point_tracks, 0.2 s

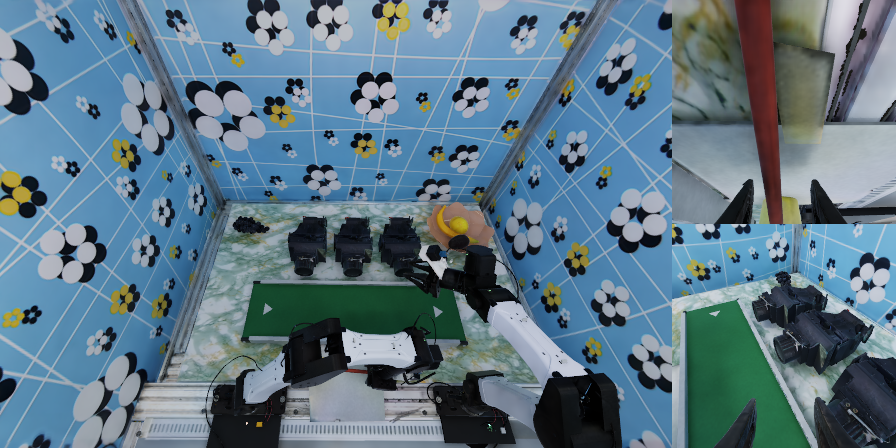R 215 132 809, -83 -14 54, 48 -69 55, 42. L 93 427 799, -36 59 72, -3 77 -64, 40. Camera 923, 0 -62 -78
0: (454.7, 280.2, 0.744)
1: (407.1, 278.2, 0.792)
2: (414.2, 261.5, 0.826)
10: (389.9, 364.3, 0.713)
11: (369.3, 386.0, 0.780)
12: (368.4, 362.5, 0.819)

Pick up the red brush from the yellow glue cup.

0: (454.7, 280.3, 0.744)
1: (407.1, 278.3, 0.792)
2: (414.2, 261.7, 0.826)
10: (387.8, 363.9, 0.717)
11: (366.5, 384.6, 0.785)
12: (365.7, 361.4, 0.823)
